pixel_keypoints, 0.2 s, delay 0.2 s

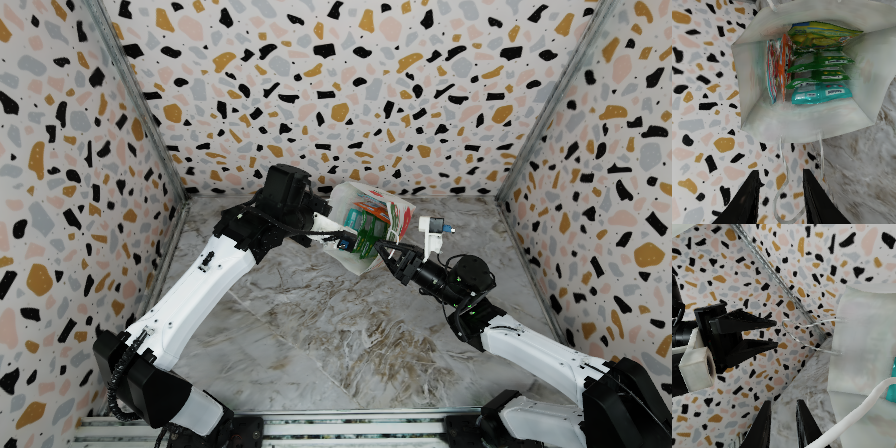R 96 45 721, -82 -52 26, 35 -8 93, 19. L -23 -20 739, 47 -11 88, -35 89 30, 31. Camera 895, 2 -64 -76

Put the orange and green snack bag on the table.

R594581506543536514546534506 L488483644509489622516465627
